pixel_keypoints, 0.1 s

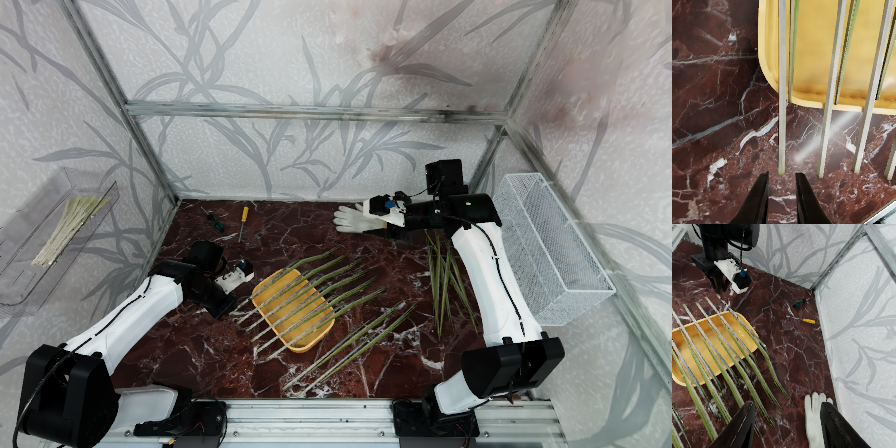R 75 -5 691, -83 9 56, 6 -97 24, 45. L -286 218 826, 16 47 87, 73 53 -42, 21. Camera 895, 3 -64 -77

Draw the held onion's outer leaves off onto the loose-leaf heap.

R584489500532518500533476500 L372603503398628502390614502
